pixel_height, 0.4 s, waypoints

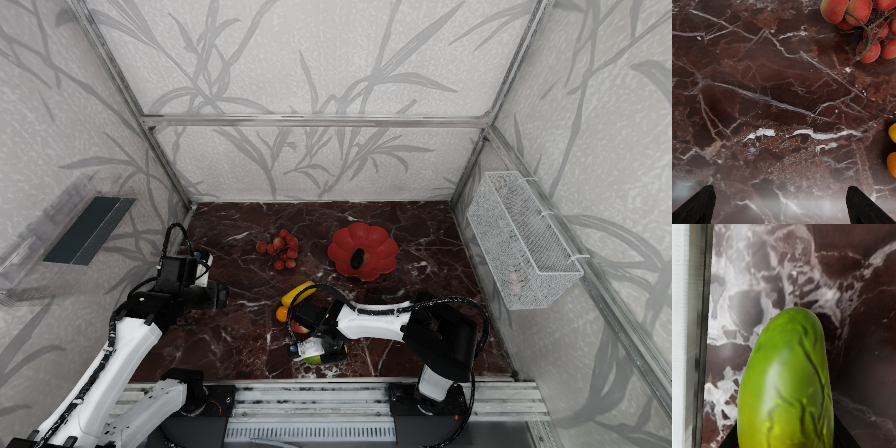R -18 864 245, -11 99 -3, -23 1 97, 44. L -344 720 364, 0 83 56, 100 1 0, 84. Camera 888, 0 76 65, 100 -1 0

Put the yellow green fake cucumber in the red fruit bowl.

R340315100505525500495 L211292168500500500501
